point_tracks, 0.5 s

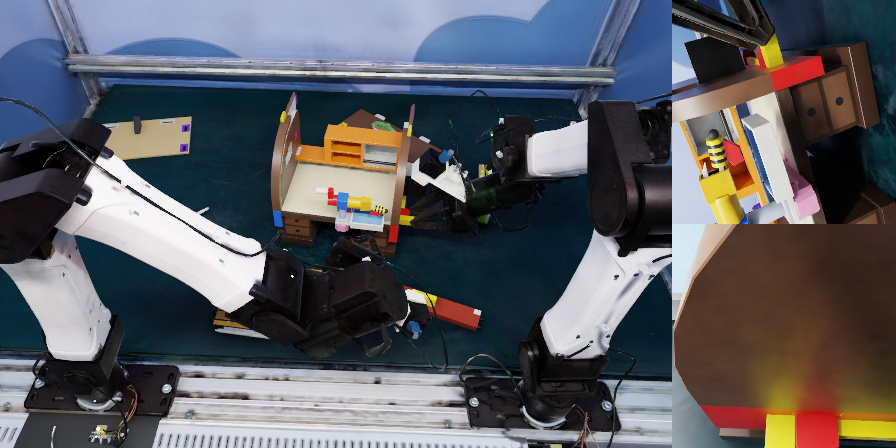R 140 -14 839, -80 27 53, 15 -77 62, 23. L 37 46 712, 33 -39 86, -33 80 49, 51. Camera 686, 0 -68 -74
0: (488.9, 194.2, 0.776)
1: (419.1, 225.6, 0.826)
2: (420.2, 206.0, 0.852)
10: (334.1, 301.0, 0.609)
11: (353.2, 275.3, 0.730)
12: (370.9, 236.8, 0.695)

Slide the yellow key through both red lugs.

0: (488.7, 197.1, 0.775)
1: (418.7, 228.7, 0.824)
2: (420.1, 209.9, 0.852)
10: (334.0, 301.1, 0.609)
11: (353.2, 275.3, 0.730)
12: (370.8, 236.8, 0.695)
